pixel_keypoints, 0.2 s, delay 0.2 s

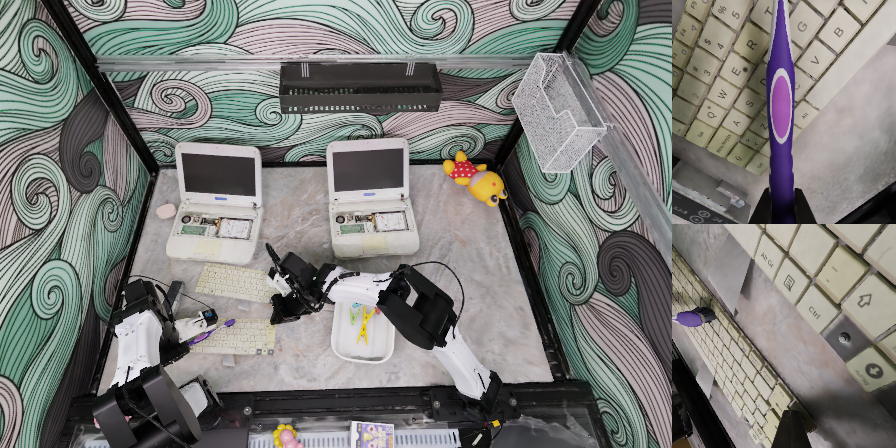R -159 251 990, -62 60 49, 65 6 76, 0. L -380 301 917, -6 53 84, 55 72 -42, 13. Camera 987, 1 -53 -84

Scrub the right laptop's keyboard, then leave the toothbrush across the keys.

R468613509441649513447647512 L328667507343698504341684503
